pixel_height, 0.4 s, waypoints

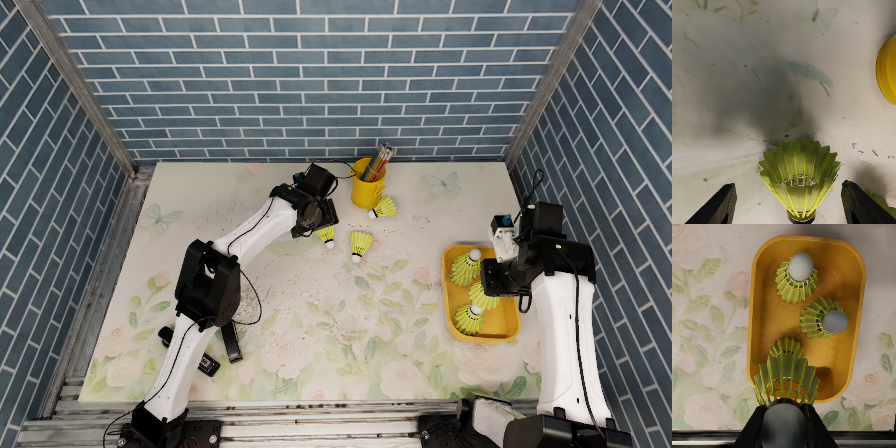R 319 714 354, -1 95 32, 100 0 3, 25. L -43 860 603, 13 89 44, 94 -25 23, 71. Camera 926, 1 82 57, 100 -1 0

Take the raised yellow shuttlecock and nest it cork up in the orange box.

R494287209496501500493 L317221068502499501499
